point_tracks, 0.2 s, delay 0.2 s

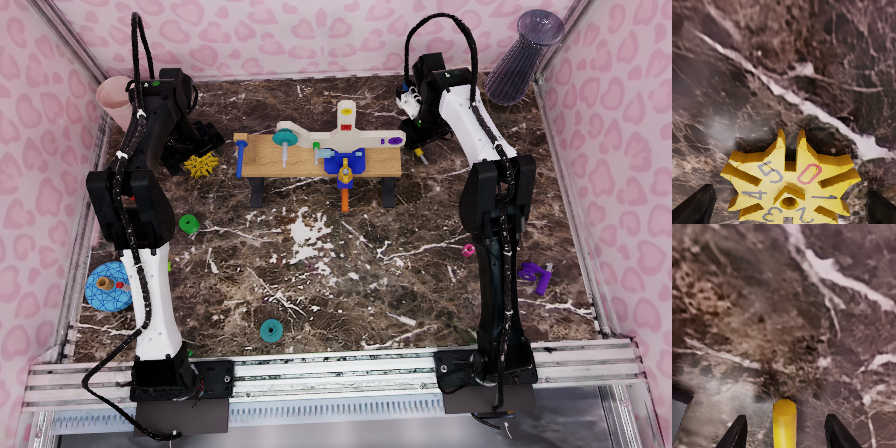R 198 -201 981, -5 23 97, 90 -42 15, 49. L -328 -153 971, -1 34 94, 78 -59 22, 92. Camera 879, 0 -34 -94
0: (430.5, 117.9, 0.865)
1: (404.5, 147.4, 0.976)
2: (429.0, 136.3, 0.987)
10: (182.7, 133.7, 0.858)
11: (219.6, 148.2, 0.983)
12: (180.3, 173.9, 0.959)

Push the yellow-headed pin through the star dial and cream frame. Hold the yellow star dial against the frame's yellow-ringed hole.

0: (429.7, 121.2, 0.875)
1: (404.0, 150.2, 0.986)
2: (428.3, 139.3, 0.996)
10: (184.0, 135.2, 0.865)
11: (220.7, 149.4, 0.990)
12: (181.6, 175.1, 0.966)
